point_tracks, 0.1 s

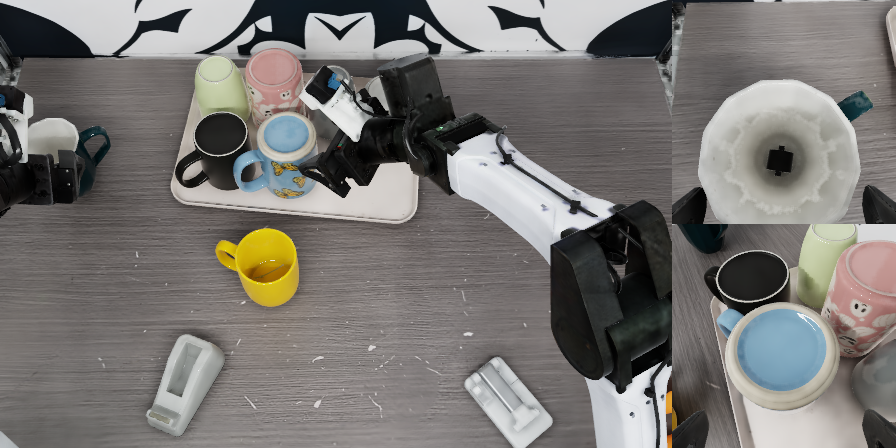R -18 -110 874, -73 -4 69, 44 -80 42, 93. L -405 -83 883, 6 -30 95, 100 4 -4, 94. Camera 860, 0 -45 -89
0: (391.2, 139.7, 0.792)
1: (304.1, 175.8, 0.850)
2: (340.4, 115.0, 0.898)
10: (-2.9, 185.6, 0.769)
11: (85.7, 166.3, 0.881)
12: (5.9, 163.1, 0.886)

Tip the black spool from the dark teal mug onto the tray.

0: (391.2, 139.7, 0.792)
1: (303.9, 176.1, 0.850)
2: (340.6, 114.8, 0.898)
10: (7.6, 176.0, 0.791)
11: (89.9, 155.1, 0.903)
12: (10.6, 153.6, 0.904)
